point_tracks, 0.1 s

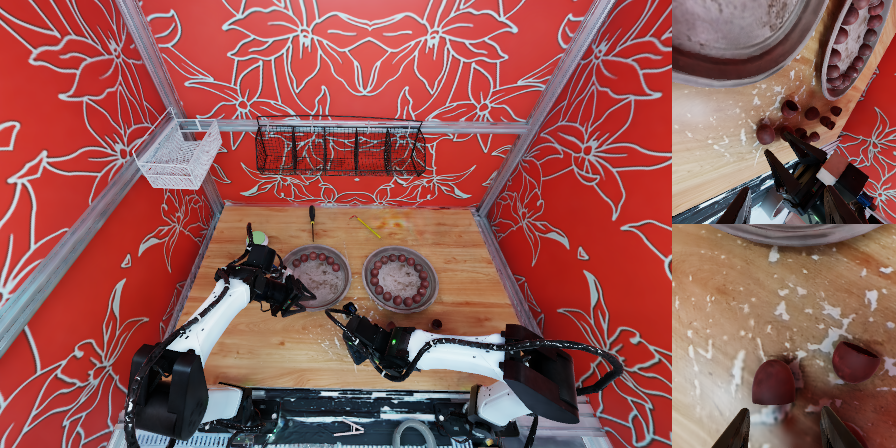R 55 337 799, -32 23 92, 84 -37 39, 43. L -81 221 764, 72 40 57, 63 -72 -29, 48. Camera 861, 1 -66 -75
0: (372.9, 346.2, 0.689)
1: (345.8, 344.6, 0.787)
2: (363.3, 333.1, 0.811)
10: (270.4, 291.6, 0.696)
11: (314.3, 294.6, 0.754)
12: (300.0, 310.1, 0.774)

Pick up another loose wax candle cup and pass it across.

0: (371.2, 344.3, 0.679)
1: (341.2, 340.1, 0.775)
2: (359.1, 328.1, 0.802)
10: (270.4, 291.6, 0.696)
11: (314.3, 294.7, 0.755)
12: (300.1, 310.0, 0.774)
